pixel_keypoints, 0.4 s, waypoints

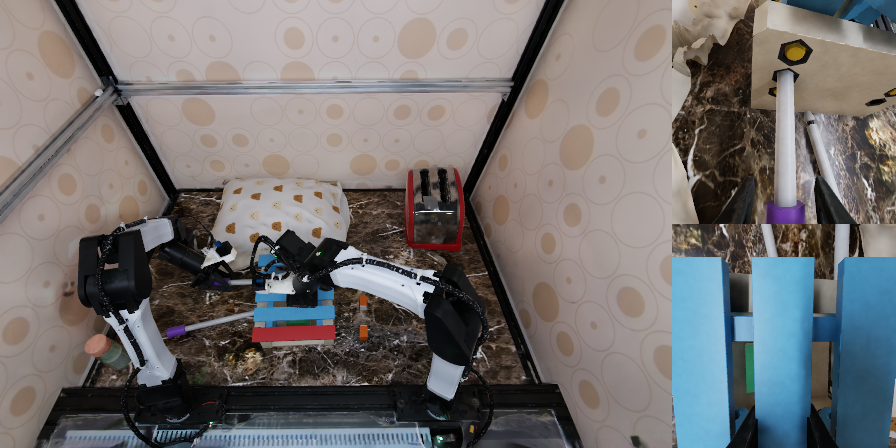R -104 178 788, -35 46 82, -4 -88 47, 32. L -301 164 886, 74 53 41, 2 60 -80, 42. Camera 866, 0 -64 -76

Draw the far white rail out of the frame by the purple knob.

R472583500459618502459592498 L364554488399600496403572502
